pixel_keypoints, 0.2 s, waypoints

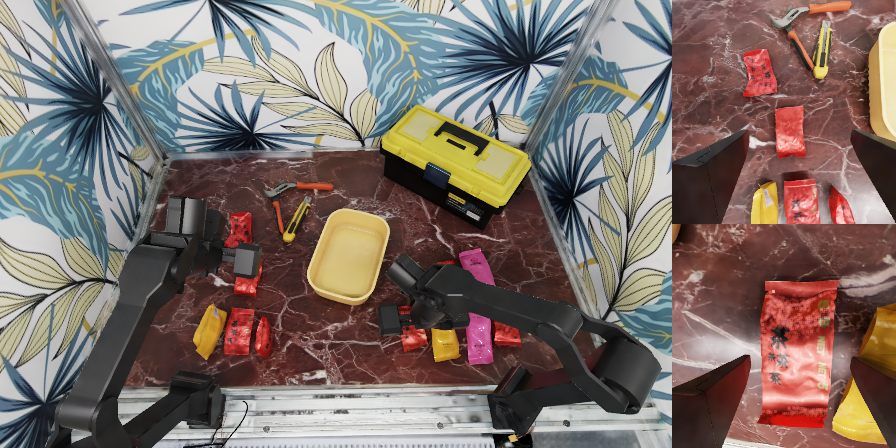R 176 228 846, -5 50 87, 99 -7 9, 72. L -225 57 769, 11 -2 99, 98 14 -10, 76. Camera 869, -2 -55 -83

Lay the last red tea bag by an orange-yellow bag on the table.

R592628500559655500597649500 L363551500415547500367537500
